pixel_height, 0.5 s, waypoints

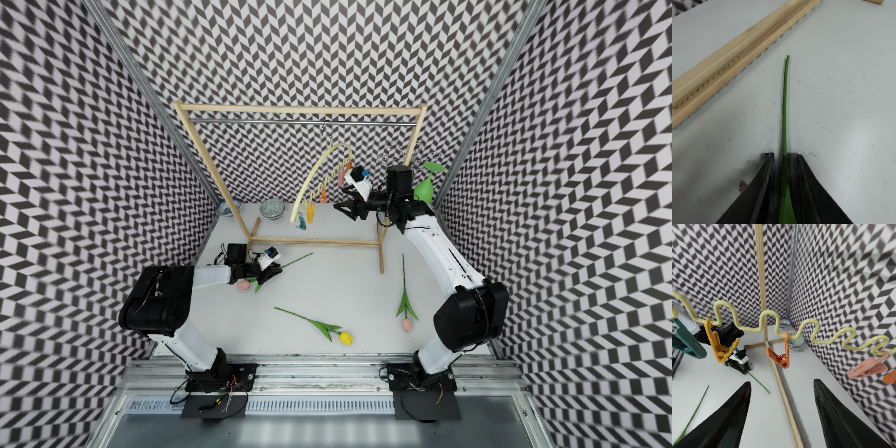R 13 449 470, -89 25 38, 38 -7 92, 65. L -249 781 403, 64 65 40, 53 0 -85, 27. Camera 795, -1 77 63, 100 1 0

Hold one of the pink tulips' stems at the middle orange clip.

R342199345500500500499 L278271001498497501493
